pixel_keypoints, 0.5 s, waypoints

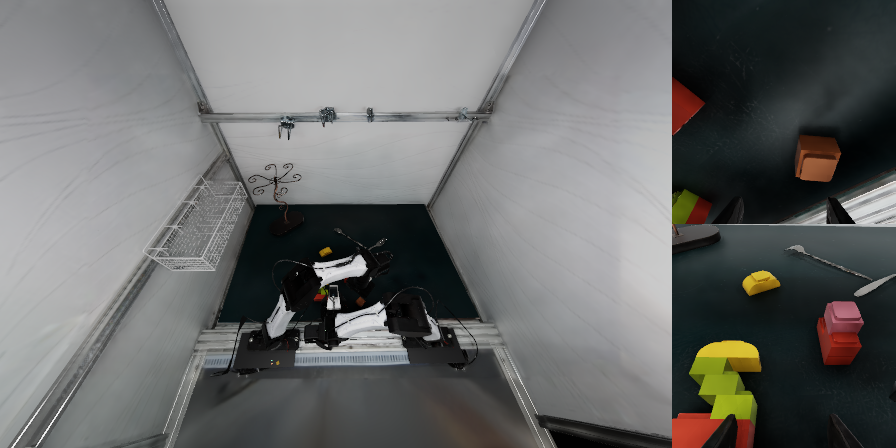R -10 310 807, -2 -42 91, 100 -1 2, 55. L 95 295 819, -5 69 72, 76 49 -42, 53. Camera 886, 0 -64 -77

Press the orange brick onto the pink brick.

R498644500488608500507607500 L531587497534617490518597499
